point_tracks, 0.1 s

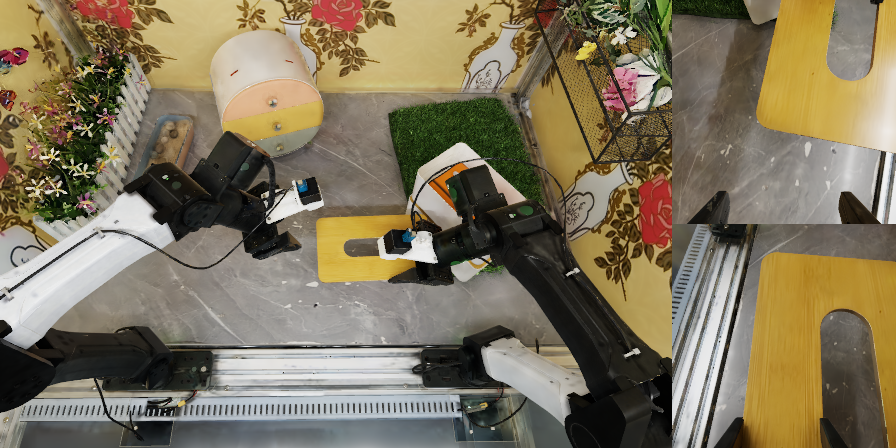R 102 74 698, -73 34 59, -10 -91 40, 45. L -80 8 696, 53 23 81, 24 88 -41, 64. Camera 846, 2 -46 -89
0: (456.7, 245.2, 0.627)
1: (397.3, 284.5, 0.685)
2: (391.2, 248.9, 0.711)
10: (240.1, 211.0, 0.599)
11: (295.1, 250.5, 0.679)
12: (285.9, 207.8, 0.713)

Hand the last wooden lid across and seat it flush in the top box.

0: (471.2, 250.3, 0.592)
1: (404.0, 281.0, 0.657)
2: (403.8, 253.2, 0.680)
10: (239.5, 213.2, 0.605)
11: (293.1, 255.0, 0.682)
12: (285.2, 212.8, 0.719)
